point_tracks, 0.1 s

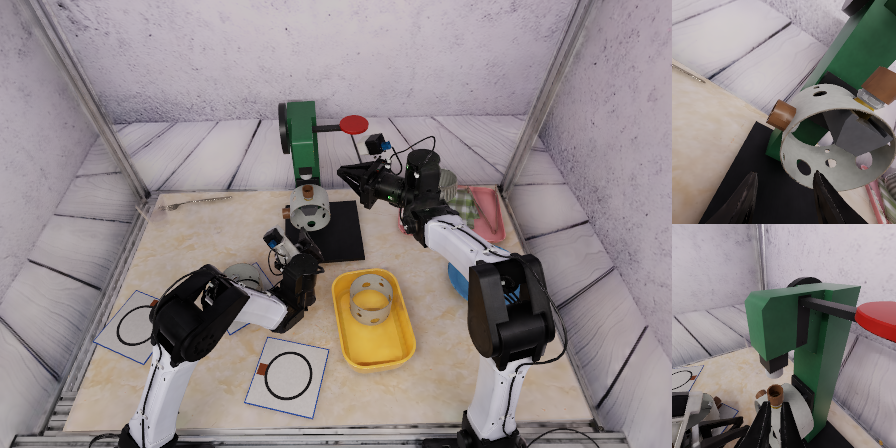R 19 -114 837, -86 -35 37, 50 -65 57, 6. L -100 31 967, -15 -71 69, 84 -45 -29, 40. Camera 875, -2 -65 -76
0: (395.3, 189.2, 0.793)
1: (341.9, 175.4, 0.830)
2: (347.7, 168.6, 0.845)
10: (300.3, 274.6, 0.885)
11: (306.1, 231.0, 0.958)
12: (286.7, 241.6, 0.976)

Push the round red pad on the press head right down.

0: (404.0, 161.9, 0.713)
1: (349.7, 143.2, 0.764)
2: (357.4, 137.5, 0.777)
10: (299.5, 268.1, 0.897)
11: (305.4, 225.9, 0.972)
12: (285.1, 235.7, 0.986)
